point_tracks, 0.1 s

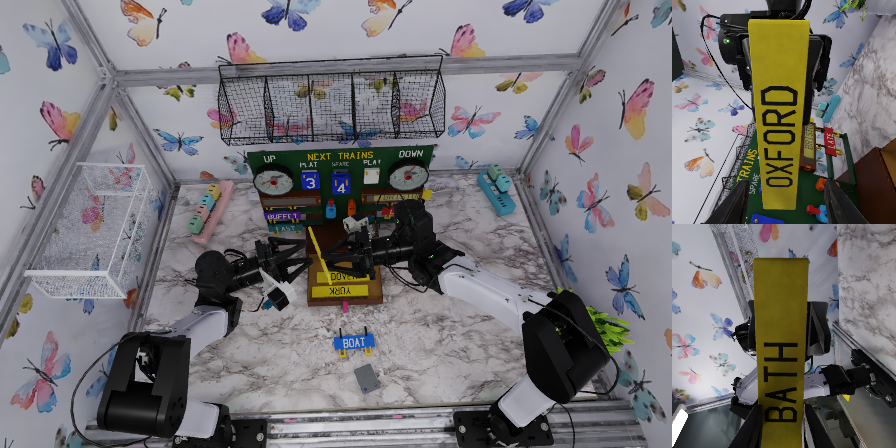R -15 73 766, -98 17 6, 17 72 67, 29. L -68 62 798, 94 -32 11, 17 74 65, 51. Camera 945, -2 -57 -82
0: (387.3, 250.0, 0.758)
1: (326.4, 251.7, 0.749)
2: (330.8, 267.5, 0.782)
10: (248.9, 272.2, 0.784)
11: (307.4, 264.4, 0.821)
12: (299.8, 241.4, 0.775)

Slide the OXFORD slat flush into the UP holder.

0: (387.2, 250.1, 0.758)
1: (326.9, 253.7, 0.753)
2: (330.3, 265.9, 0.779)
10: (253.8, 268.1, 0.785)
11: (312.2, 260.8, 0.821)
12: (305.0, 237.9, 0.774)
